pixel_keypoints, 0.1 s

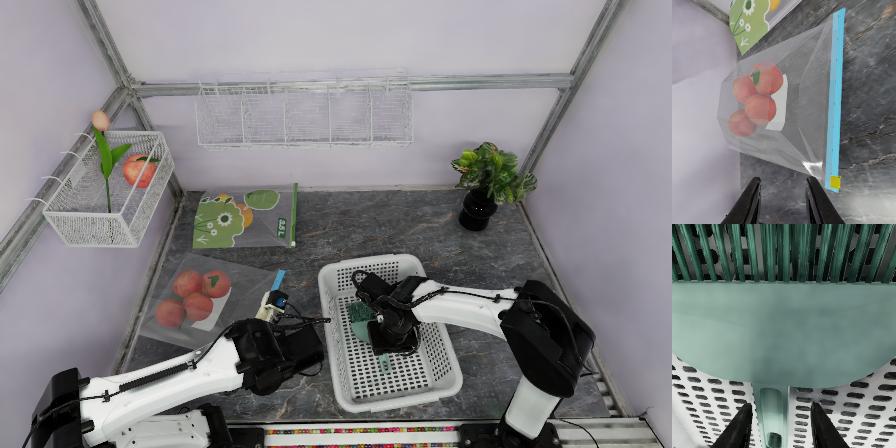R 115 298 855, -10 68 73, 98 -5 19, 43. L -189 223 735, -42 -9 90, 76 50 41, 29. Camera 875, -1 -64 -77

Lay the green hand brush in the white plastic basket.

R558649497532686497560681501 L421700500419670502397655498
